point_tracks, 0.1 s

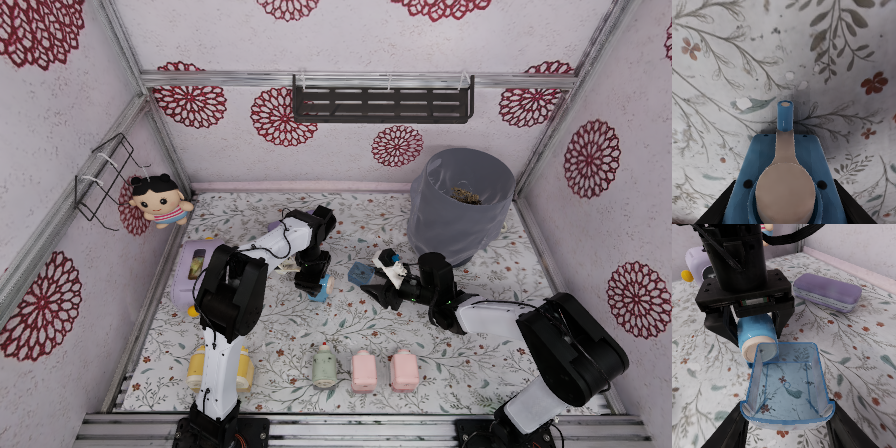R 89 141 879, -81 -10 58, 50 -65 58, 55. L -53 163 947, 9 66 75, 26 -74 62, 57. Camera 879, 0 -65 -76
0: (415.6, 290.1, 0.809)
1: (364.3, 291.1, 0.857)
2: (377.4, 269.2, 0.900)
10: (310.3, 257.8, 0.857)
11: (320.6, 272.0, 0.971)
12: (312.2, 295.9, 0.923)

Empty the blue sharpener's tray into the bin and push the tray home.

0: (407.2, 300.3, 0.837)
1: (358.6, 299.5, 0.888)
2: (371.2, 278.5, 0.927)
10: (310.7, 259.8, 0.865)
11: (320.2, 275.5, 0.975)
12: (313.0, 296.0, 0.933)
